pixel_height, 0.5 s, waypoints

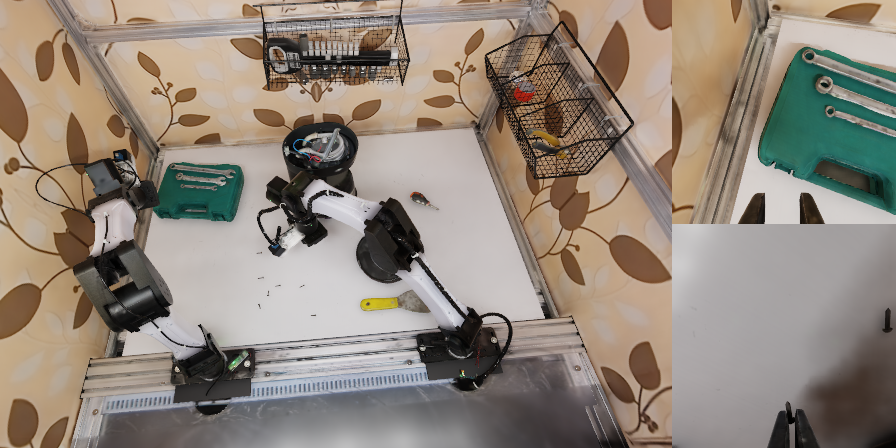R -91 912 493, 2 100 -1, -61 2 79, 4. L -523 782 573, -19 71 67, 97 1 26, 19. Camera 956, -2 86 52, 100 2 0

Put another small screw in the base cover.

R338246069501510502496 L145193173500500500499
